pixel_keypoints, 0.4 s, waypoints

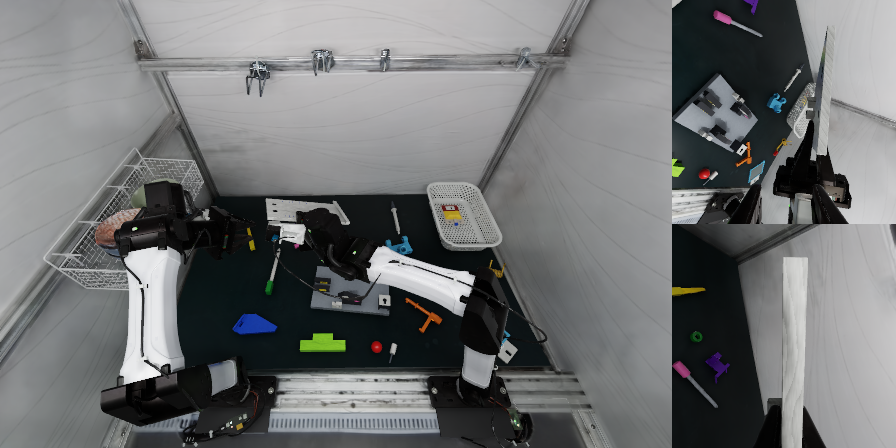R -97 -20 734, -50 -45 74, 19 -89 -42, 8. L -209 16 656, 60 -5 80, 29 -92 -27, 34. Camera 862, -1 -65 -76

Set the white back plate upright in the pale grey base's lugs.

R484522500463494498465484502 L378492581425468555423494559
